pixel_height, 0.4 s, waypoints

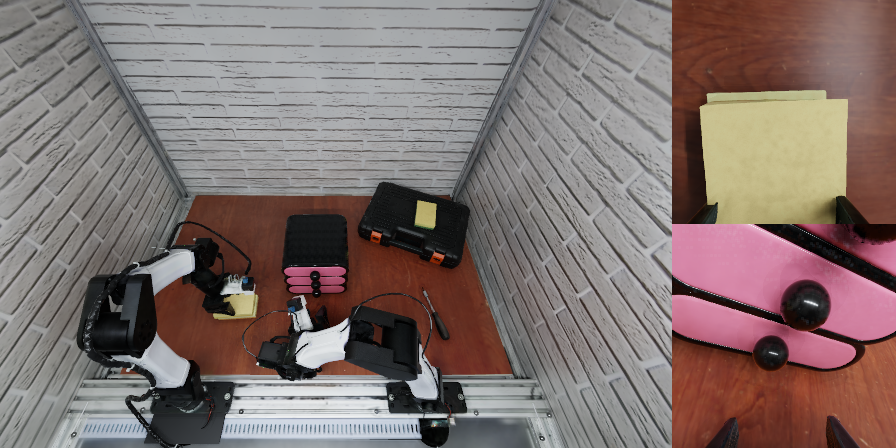R -49 821 328, 16 39 91, 91 -42 2, 47. L -305 841 360, 35 93 -10, 4 -12 -99, 58. Camera 882, 1 78 63, 100 -1 0

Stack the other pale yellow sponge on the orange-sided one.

R316312061500500499501 L235303042502500498535
